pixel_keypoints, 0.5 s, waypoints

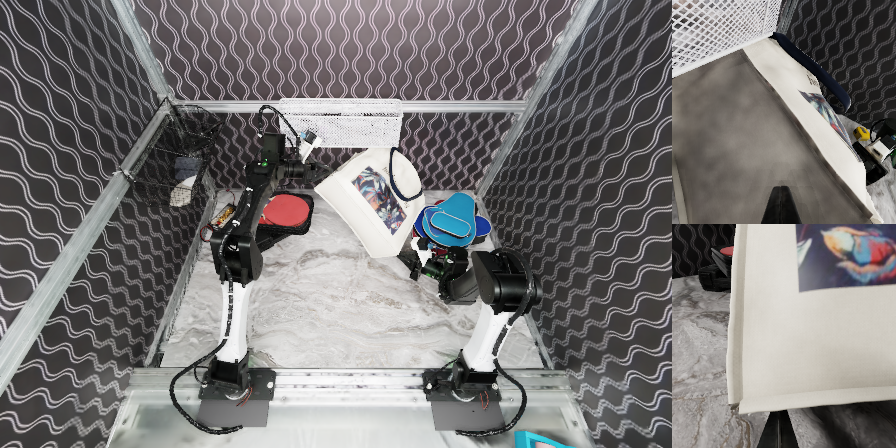R 213 104 943, -82 -34 46, 56 -63 54, 0. L -23 -167 879, 93 -2 37, 33 47 -82, 0. Camera 883, 0 -62 -79

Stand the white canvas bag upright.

R593561499558541501561535501 L459423498498426499496423499
